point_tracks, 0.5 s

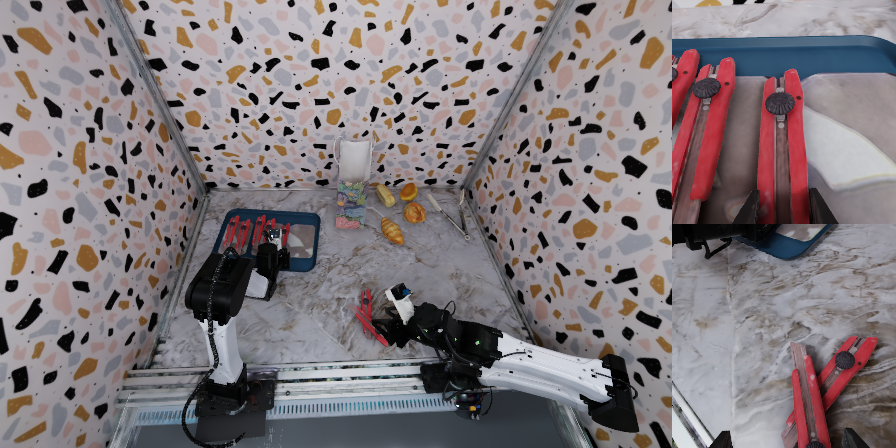R 127 256 767, -69 -4 73, 70 -31 64, 60. L -202 86 1014, 4 -42 91, 100 7 -2, 28. Camera 882, 3 -62 -79
0: (421.8, 330.7, 0.679)
1: (373.3, 324.9, 0.741)
2: (390.4, 309.6, 0.792)
10: (272.3, 266.0, 0.906)
11: (287.1, 248.1, 1.014)
12: (274.0, 247.2, 1.015)

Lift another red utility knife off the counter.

0: (428.0, 344.3, 0.691)
1: (381.8, 340.5, 0.761)
2: (398.2, 321.6, 0.807)
10: (269.1, 265.5, 0.907)
11: (278.6, 246.5, 1.015)
12: (273.1, 246.3, 1.014)
